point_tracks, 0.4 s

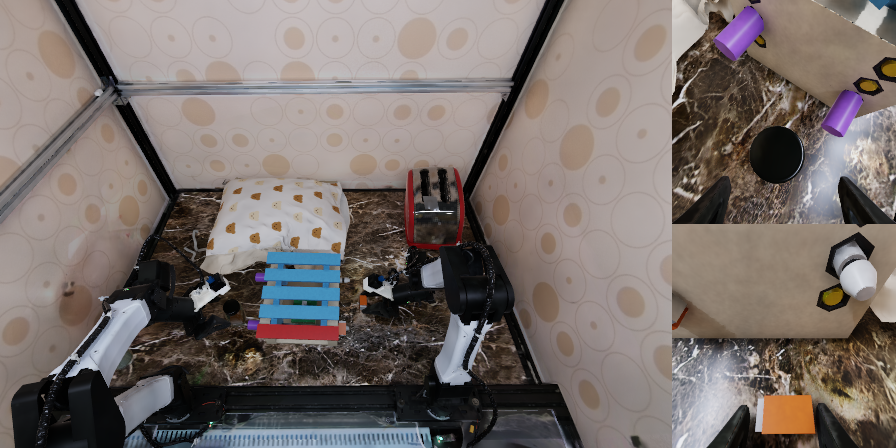R 86 229 912, -87 30 39, 3 -76 65, 49. L -302 228 813, 55 27 79, 52 63 -58, 77. Camera 866, 0 -64 -76
0: (404.8, 293.6, 0.865)
1: (366.0, 313.5, 0.890)
2: (365.2, 291.7, 0.935)
10: (176.0, 309.3, 0.718)
11: (226.0, 326.9, 0.785)
12: (214.6, 297.4, 0.841)

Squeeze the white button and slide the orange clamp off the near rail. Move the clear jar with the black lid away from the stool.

0: (406.3, 291.8, 0.858)
1: (367.2, 312.1, 0.883)
2: (366.3, 289.9, 0.928)
10: (192.2, 312.5, 0.763)
11: (238.2, 328.0, 0.832)
12: (226.0, 299.7, 0.886)
